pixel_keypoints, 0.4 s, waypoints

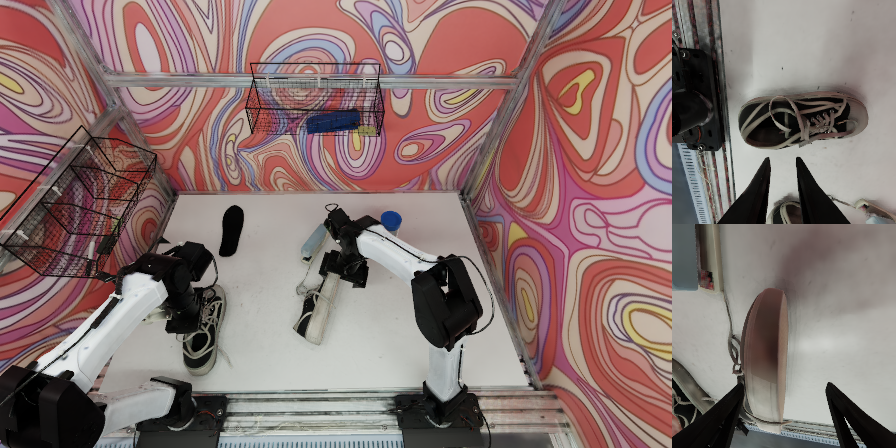R 11 159 874, -20 59 78, 95 31 1, 80. L -349 244 754, -15 64 75, -12 -77 63, 25. Camera 873, 0 -63 -78

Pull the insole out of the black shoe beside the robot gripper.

R509537431486566438510578439 L348616500360634503357664497
